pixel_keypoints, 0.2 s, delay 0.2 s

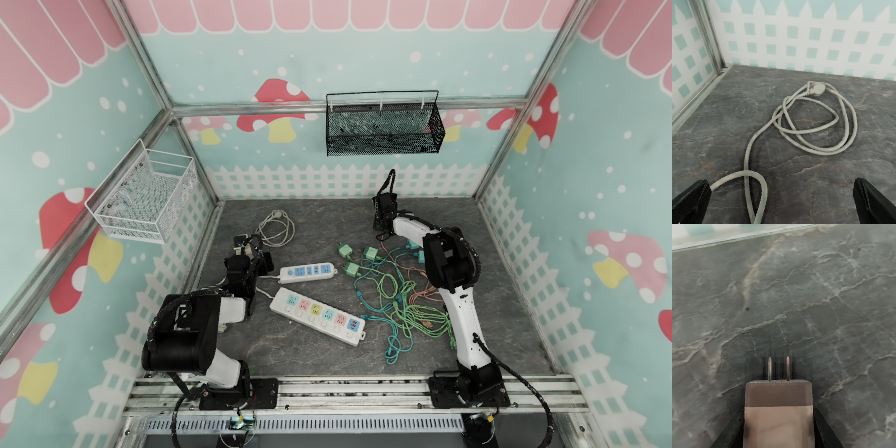R 205 1 1110, 16 2 99, 97 17 -16, 40. L -279 96 921, -15 -50 85, 98 -15 8, 93. Camera 879, -1 -64 -77

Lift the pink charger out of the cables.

R551499500548500497553501503 L412578498433539498402546499
